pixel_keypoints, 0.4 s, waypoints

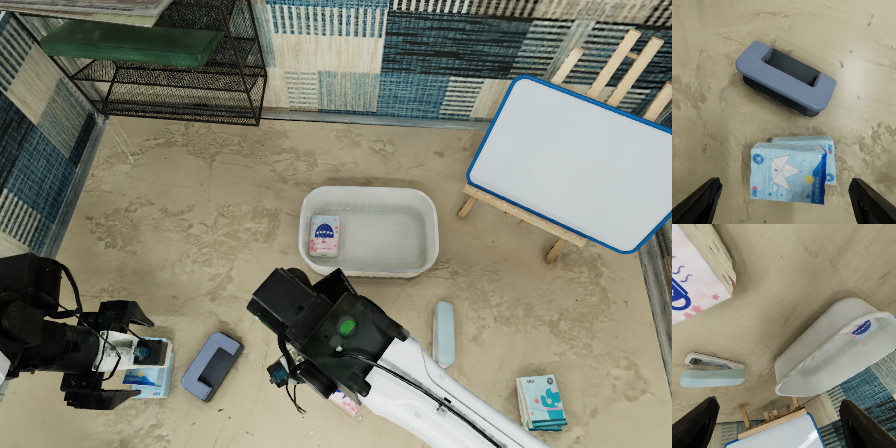R 25 134 612, 14 3 99, -55 -83 10, 91. L -295 199 643, 38 36 85, -6 93 -36, 91. Camera 762, -1 -42 -91

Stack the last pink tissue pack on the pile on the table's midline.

R525566544518621537495518528 L231685500296759499312640501
